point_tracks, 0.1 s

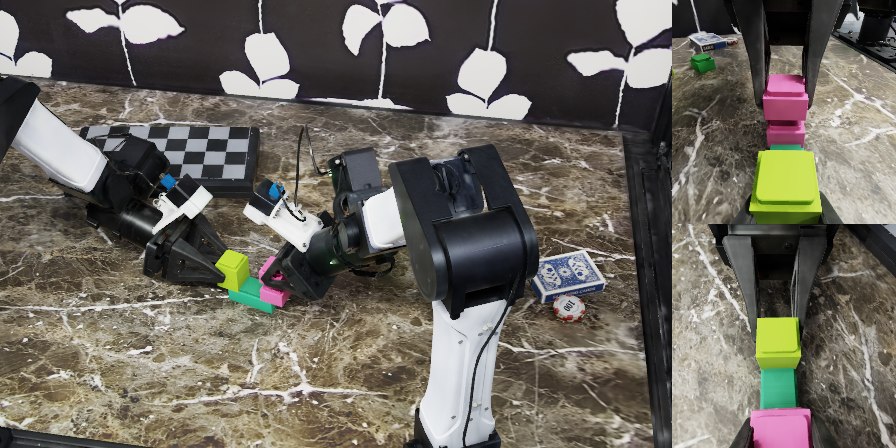R -76 59 1233, -69 26 68, 42 -61 67, 31. L -151 56 1275, 88 45 -13, -41 60 -69, 31. Camera 937, 0 -74 -67
0: (341.6, 247.7, 1.152)
1: (267.0, 283.3, 1.216)
2: (285.4, 257.7, 1.250)
10: (143.9, 225.4, 1.290)
11: (212.5, 278.6, 1.258)
12: (231.1, 254.3, 1.293)

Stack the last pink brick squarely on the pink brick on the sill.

0: (340.6, 249.8, 1.157)
1: (272.4, 279.0, 1.231)
2: (279.6, 269.1, 1.244)
10: (143.9, 225.4, 1.290)
11: (218.2, 271.1, 1.268)
12: (225.6, 261.5, 1.282)
